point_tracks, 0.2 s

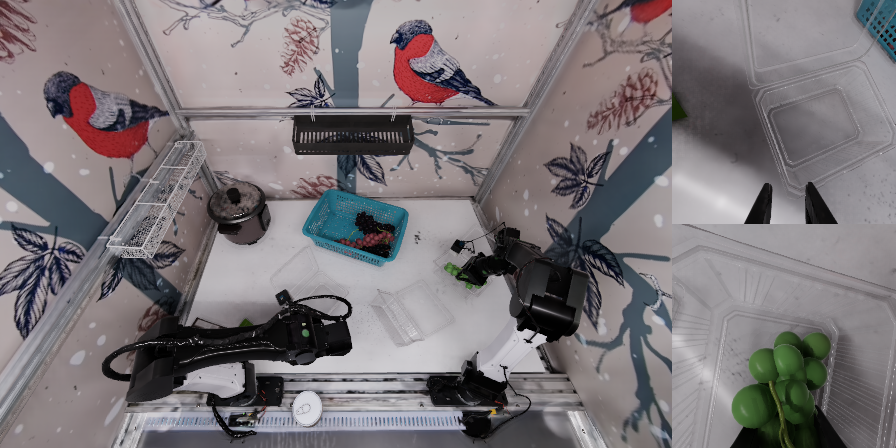R 433 173 938, -34 37 86, 67 -55 50, 28. L -93 269 757, -15 2 99, 86 -49 14, 19. Camera 880, 0 -64 -77
0: (490.3, 265.9, 0.835)
1: (458.3, 278.7, 0.926)
2: (464.4, 269.8, 0.950)
10: (304.4, 338.0, 0.638)
11: (308.9, 317.0, 0.759)
12: (296.5, 324.7, 0.754)

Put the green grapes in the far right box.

0: (487.8, 267.5, 0.839)
1: (456.8, 279.1, 0.934)
2: (462.3, 271.3, 0.954)
10: (304.3, 338.0, 0.638)
11: (308.8, 317.0, 0.759)
12: (296.4, 324.7, 0.754)
